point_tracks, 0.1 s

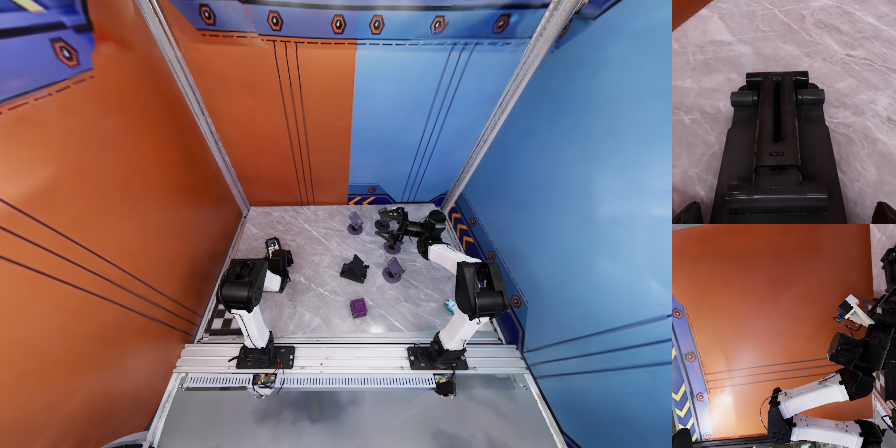R 173 0 795, -98 -16 9, -6 75 65, 93. L -284 146 993, -34 -33 88, 93 -27 26, 85. Camera 885, 0 -64 -76
0: (413.1, 229.1, 0.784)
1: (384.4, 212.2, 0.758)
2: (378.3, 234.5, 0.833)
10: (279.2, 267.6, 0.888)
11: (287.4, 251.3, 1.007)
12: (265.5, 258.1, 0.979)

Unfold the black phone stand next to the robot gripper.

0: (413.1, 229.1, 0.784)
1: (384.4, 212.2, 0.759)
2: (378.3, 234.6, 0.832)
10: (278.1, 264.0, 0.899)
11: (286.0, 247.4, 1.016)
12: (264.4, 254.4, 0.989)
